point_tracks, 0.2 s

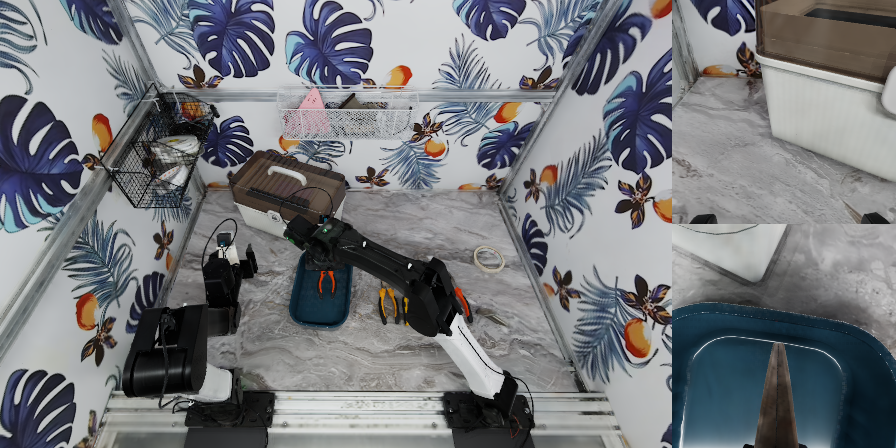R -26 107 914, 3 24 97, 100 -2 -3, 18. L -280 70 904, -9 -61 79, 100 -7 6, 63. Camera 882, 1 -63 -78
0: (324.1, 255.0, 0.797)
1: (320.4, 261.4, 0.914)
2: (333.6, 261.2, 0.913)
10: (230.1, 280.3, 0.809)
11: (252.1, 247.6, 0.907)
12: (222.3, 249.8, 0.901)

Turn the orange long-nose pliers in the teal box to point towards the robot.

0: (324.3, 252.9, 0.789)
1: (323.0, 258.7, 0.906)
2: (330.0, 258.6, 0.906)
10: (230.1, 280.3, 0.809)
11: (252.3, 247.6, 0.907)
12: (222.2, 249.9, 0.902)
